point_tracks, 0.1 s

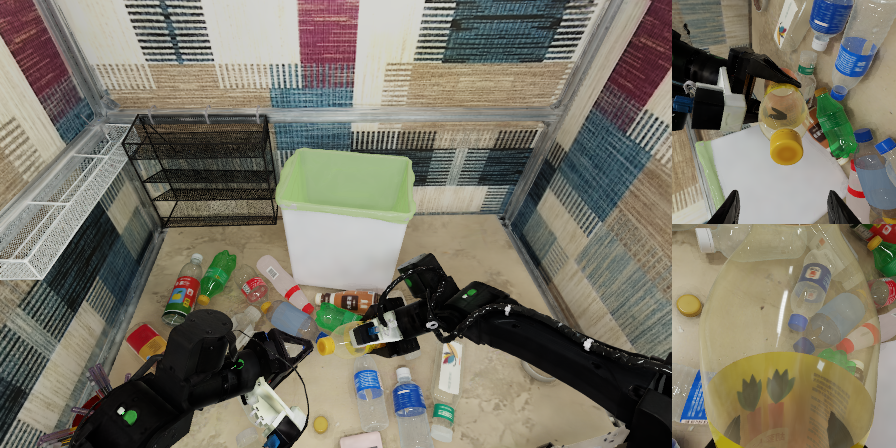R 63 225 685, -70 45 56, -28 -89 36, 53. L -64 216 561, 71 3 70, -51 71 49, 52. Camera 804, 1 -70 -71
0: (417.3, 318.6, 0.618)
1: (373.5, 355.2, 0.672)
2: (361.8, 318.3, 0.699)
10: (228.5, 376.0, 0.477)
11: (287.1, 366.9, 0.578)
12: (307.4, 343.9, 0.543)

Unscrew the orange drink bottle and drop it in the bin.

0: (417.4, 318.7, 0.616)
1: (368.3, 344.0, 0.675)
2: (363.2, 327.4, 0.686)
10: (230.5, 374.6, 0.478)
11: (288.7, 365.4, 0.580)
12: (309.1, 341.9, 0.544)
